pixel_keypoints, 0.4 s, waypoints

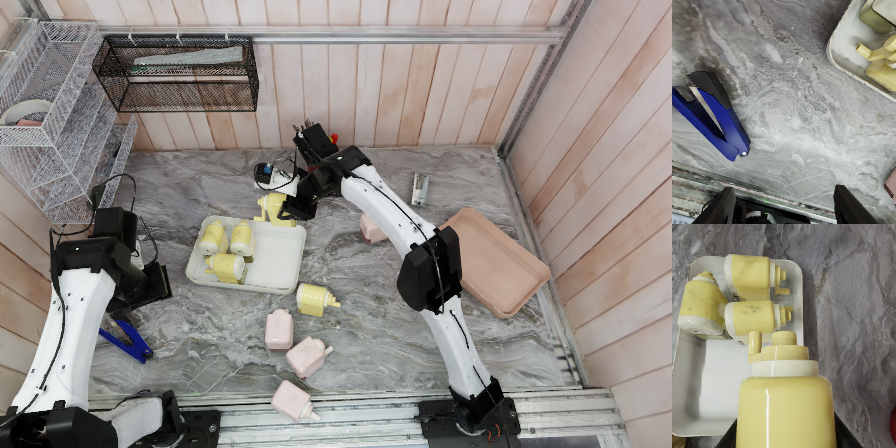R -119 -38 938, -64 32 69, 12 -85 51, 48. L -367 146 814, -8 40 91, 93 -31 22, 66. Camera 932, 1 -55 -83

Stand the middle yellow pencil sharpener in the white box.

R475458521443498526445485503 L292587500338598501291624499
